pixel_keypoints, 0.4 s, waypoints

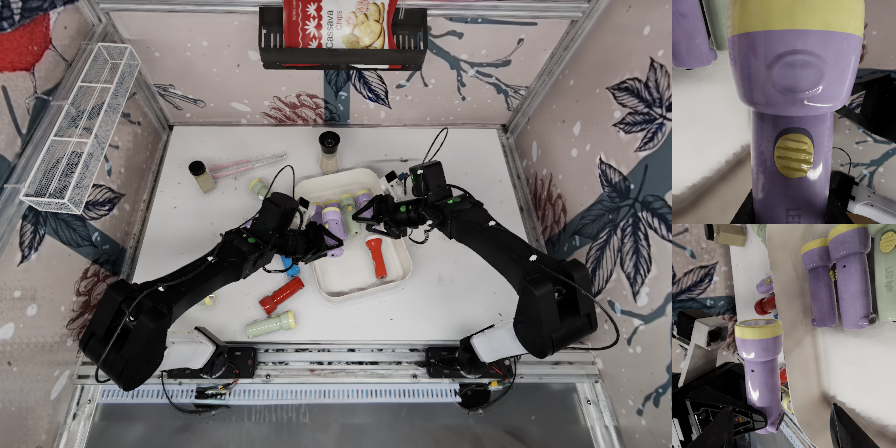R 67 -4 832, -83 16 53, 55 39 74, 61. L -6 53 829, 79 11 60, 58 -45 -68, 37. Camera 911, 2 -46 -89

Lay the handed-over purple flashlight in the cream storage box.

R575482483517482470534504483 L457524490507525490499532476
